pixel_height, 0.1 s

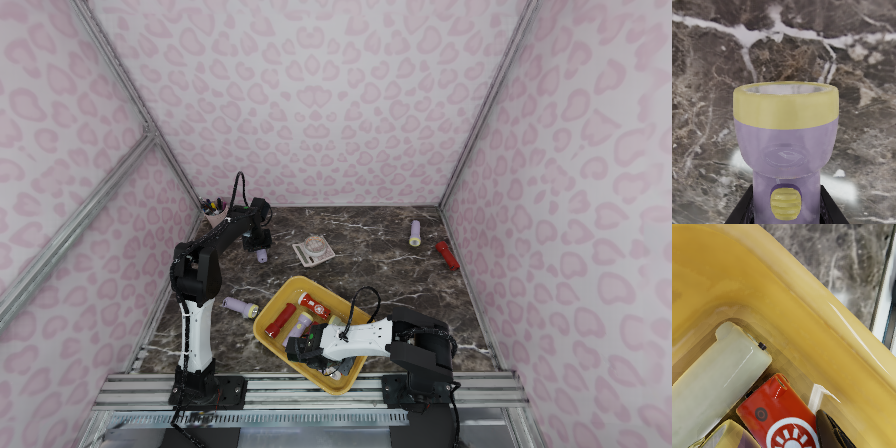R 30 864 185, 29 94 18, 83 -15 -53, 37. L -294 840 561, -9 99 15, 95 4 31, 37. Camera 898, 0 77 63, 100 0 0

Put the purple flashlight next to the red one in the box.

R344357028501502502513 L260246121502548497463
